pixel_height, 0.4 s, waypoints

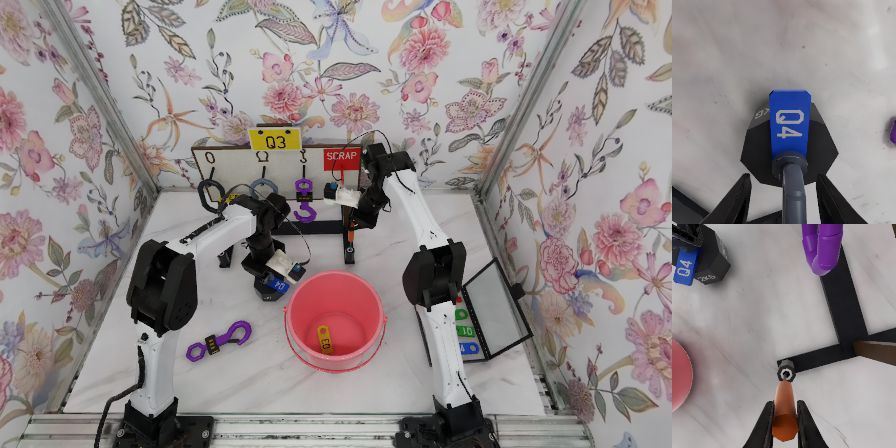R 48 711 592, -42 91 8, 24 3 97, 17. L -174 799 497, 0 100 -1, -47 -1 -88, 49. Camera 880, 1 77 64, 100 -1 0

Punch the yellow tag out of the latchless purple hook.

R352225169500500500483 L268273082499499500518
